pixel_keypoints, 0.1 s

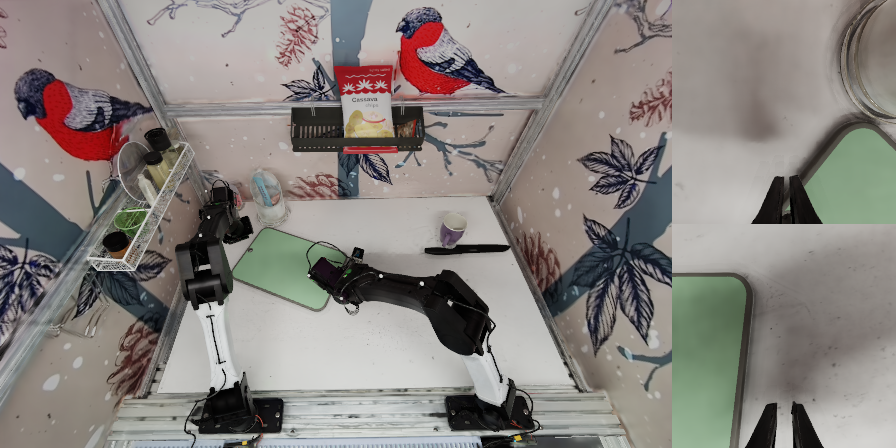R 41 186 934, 11 9 99, 94 31 -13, 9. L -327 43 1084, 5 30 95, 94 -35 6, 3. Camera 895, -2 -64 -77

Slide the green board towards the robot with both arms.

R506601506507594504514598504 L396505502411518501407521501
